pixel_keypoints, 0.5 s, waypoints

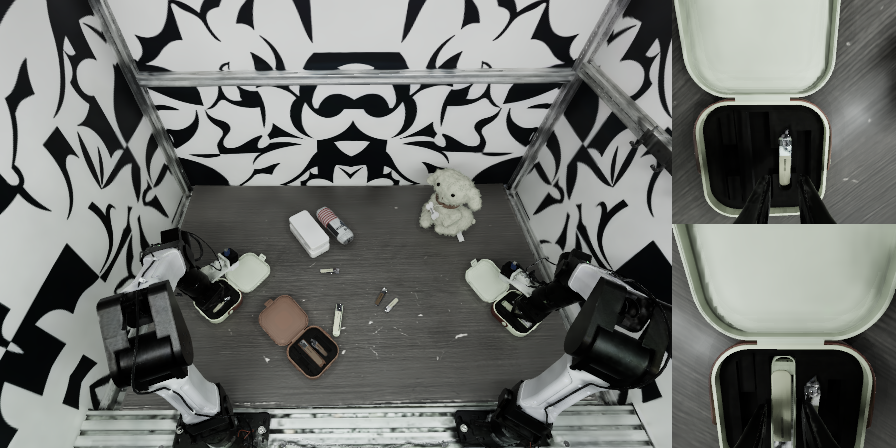R 484 229 917, -17 47 87, 82 -42 39, 24. L -314 192 909, 18 49 86, 78 47 -42, 18. Camera 885, 1 -63 -78

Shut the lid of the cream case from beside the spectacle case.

R714596474679624478687613475 L358586500385614502378604498
